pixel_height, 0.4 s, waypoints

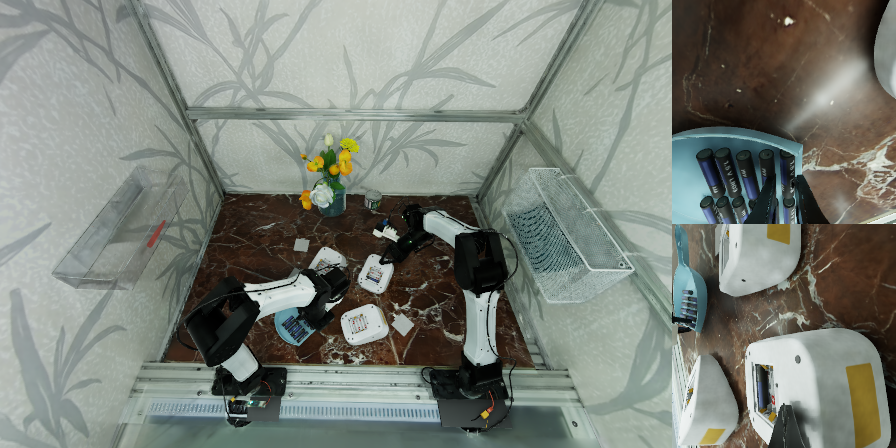R 163 829 494, -67 71 -21, 43 61 67, 0. L -66 864 297, -4 100 -1, 69 2 -72, 14. Camera 892, 0 78 62, 100 0 0

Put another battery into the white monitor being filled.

R384263051502499494500 L316321034501502496501
